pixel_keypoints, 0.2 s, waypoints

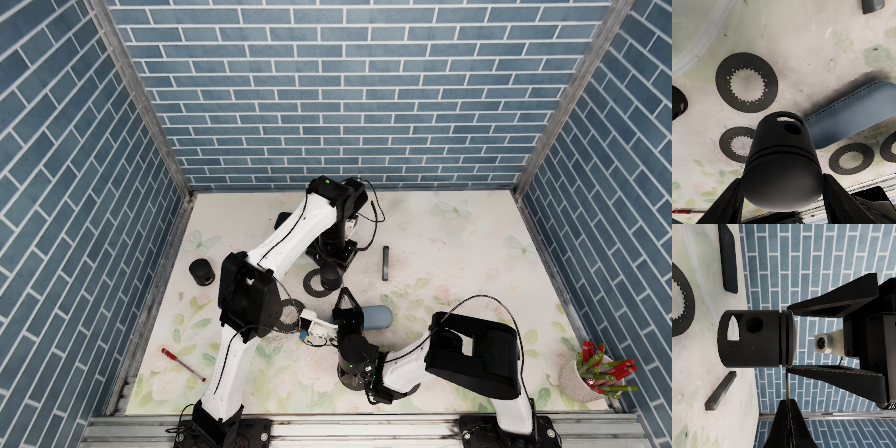R 22 163 829, -8 -76 64, -3 -64 -77, 2. L -11 103 860, -2 65 76, 89 36 -29, 56. Camera 889, 0 -64 -77

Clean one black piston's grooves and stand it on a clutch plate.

R514678499508606496508601502 L495517499502566507489559491
